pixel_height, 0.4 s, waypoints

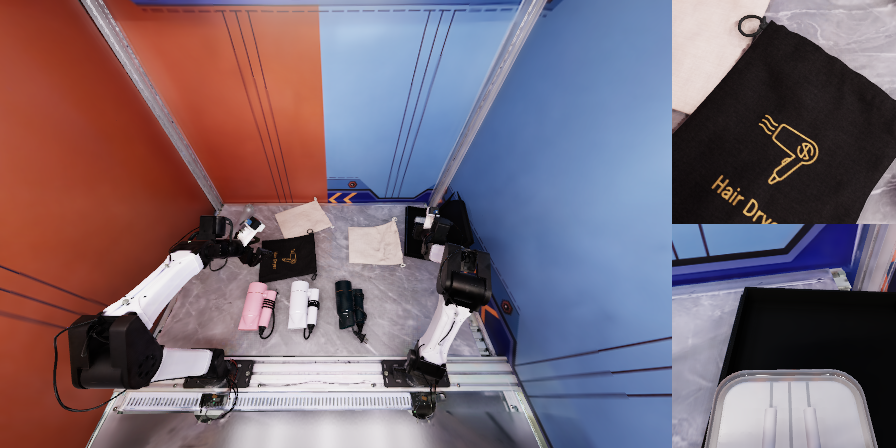R 392 710 592, 15 43 89, 99 1 -17, 57. L -274 621 418, 55 67 50, 69 -4 -72, 84. Camera 793, 0 76 65, 100 1 0

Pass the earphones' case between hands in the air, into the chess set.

R425230043502508499489 L261246174504497500501
